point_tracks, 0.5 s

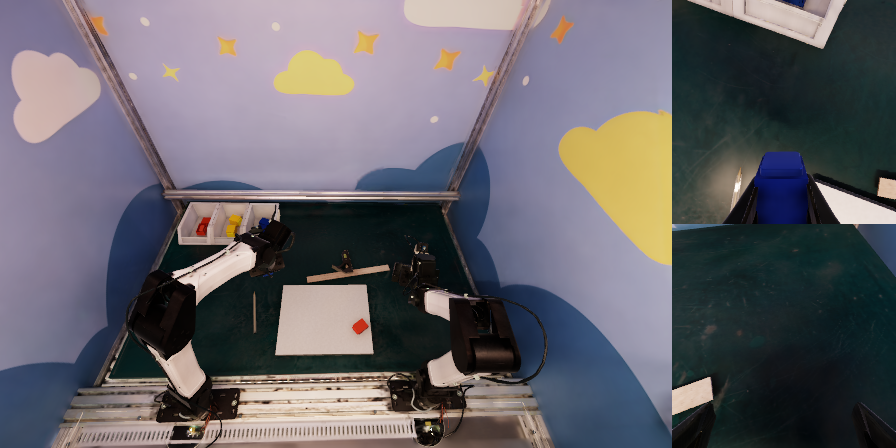R 267 160 983, 11 -16 98, 98 16 -8, 97. L -229 136 921, -21 27 94, 93 -24 28, 31. Camera 891, 3 -67 -74
0: (418.7, 282.5, 0.865)
1: (395.9, 267.0, 0.988)
2: (429.6, 273.0, 0.978)
10: (265.3, 260.1, 0.809)
11: (273.8, 263.3, 0.929)
12: (258.1, 267.7, 0.914)

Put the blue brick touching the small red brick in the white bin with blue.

0: (418.7, 282.5, 0.865)
1: (395.9, 267.0, 0.987)
2: (429.6, 273.0, 0.978)
10: (257.9, 235.8, 0.847)
11: (270.4, 237.9, 0.969)
12: (256.7, 239.7, 0.963)
